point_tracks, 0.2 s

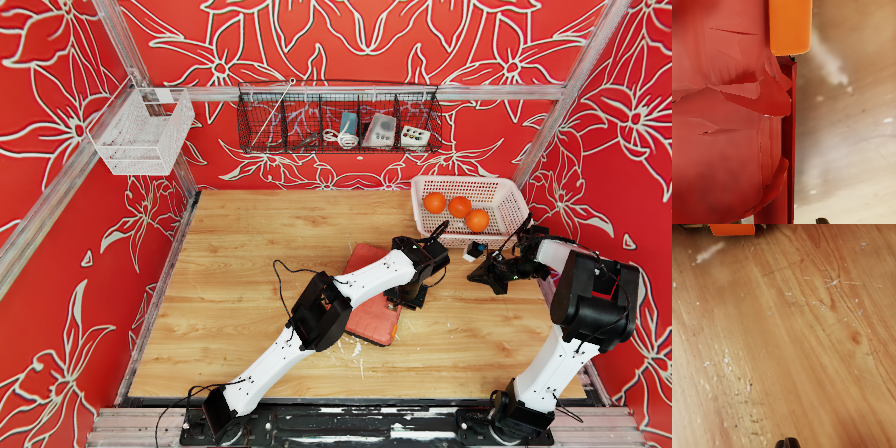R 381 151 938, -59 31 75, 39 -70 59, 0. L 181 218 925, 3 58 81, 92 29 -25, 28. Camera 876, 0 -64 -77
0: (514.2, 269.1, 0.848)
1: (471.5, 280.8, 0.932)
2: (472.6, 275.2, 0.944)
10: (407.7, 284.3, 0.827)
11: (410.2, 306.2, 0.919)
12: (393.1, 300.1, 0.931)

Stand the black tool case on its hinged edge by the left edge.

0: (514.3, 269.2, 0.848)
1: (471.5, 280.9, 0.932)
2: (472.6, 275.2, 0.944)
10: (407.8, 284.3, 0.828)
11: (405.0, 304.3, 0.923)
12: (397.9, 301.8, 0.928)
